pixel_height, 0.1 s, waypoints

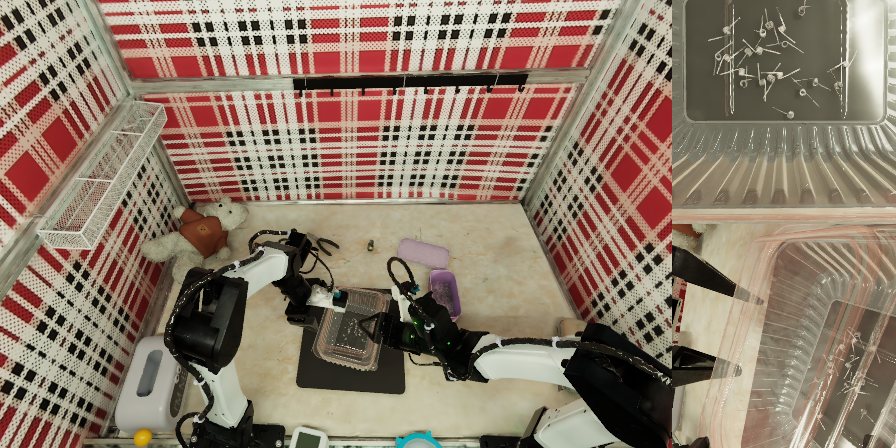R 64 796 377, -72 53 45, 64 75 14, 70. L -66 835 430, 40 91 -12, -27 -1 -96, 70. Camera 899, -2 75 66, 100 3 0

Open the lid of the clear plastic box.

R376329100502500497499 L319315063499500499499
